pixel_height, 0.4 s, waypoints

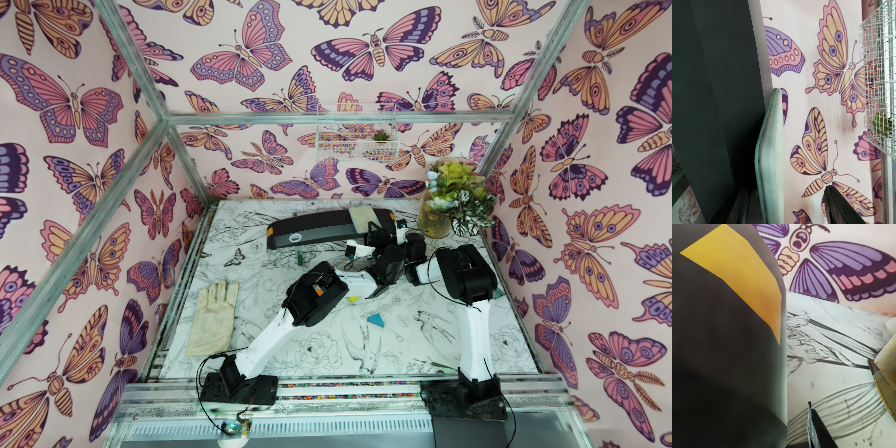R 250 868 657, -10 33 94, 97 -19 17, 33. L 120 749 588, -30 -1 95, 14 -99 4, 52. Camera 898, 1 77 63, 100 -1 0

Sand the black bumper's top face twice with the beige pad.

R397234026499500500499 L370227151499503501499
